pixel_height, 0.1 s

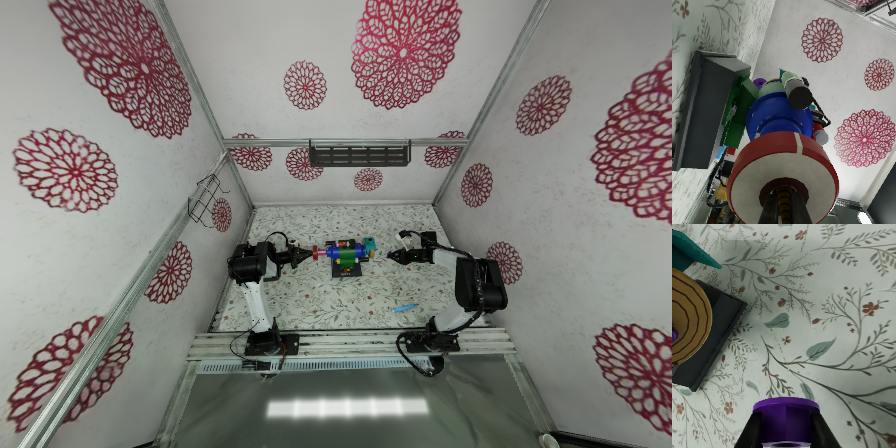R 269 811 492, -69 62 38, 70 46 54, 25. L -123 773 479, 98 -1 19, -7 -94 34, 7. Camera 878, 0 76 65, 100 0 0

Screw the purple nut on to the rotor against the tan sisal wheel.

R391251087543479496475 L309253105500500500493
